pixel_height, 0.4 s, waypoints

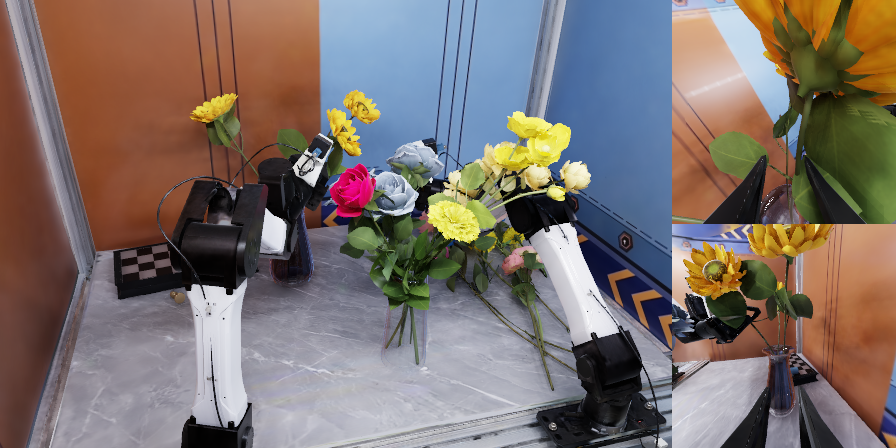R 110 494 1102, -98 -21 -5, -6 4 100, 29. L -42 410 1013, 33 -19 93, 86 47 -20, 39. Camera 721, 0 48 88, 100 0 0

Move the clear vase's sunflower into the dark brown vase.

R385183228500500500501 L302175311502499500501
